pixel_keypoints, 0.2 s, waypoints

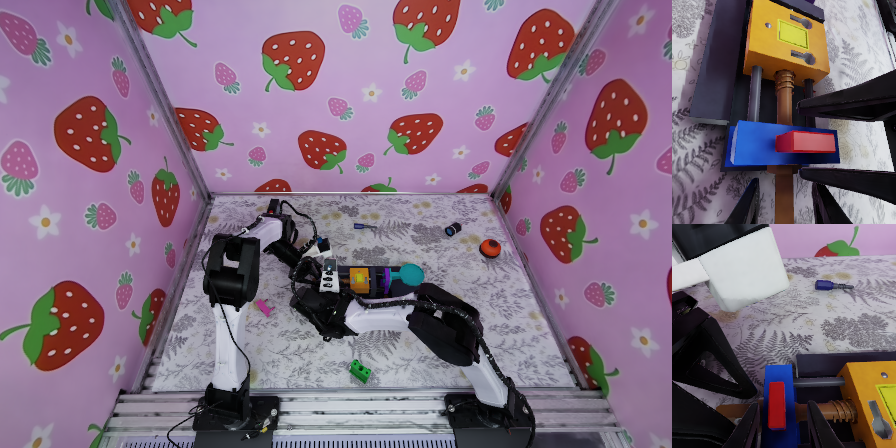R -16 166 911, 3 -41 91, 100 4 -2, 34. L -53 167 936, 70 64 33, -1 47 -88, 37. Camera 883, 0 -64 -77

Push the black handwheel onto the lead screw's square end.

R492623497484583497505585497 L453545500481589500482572500
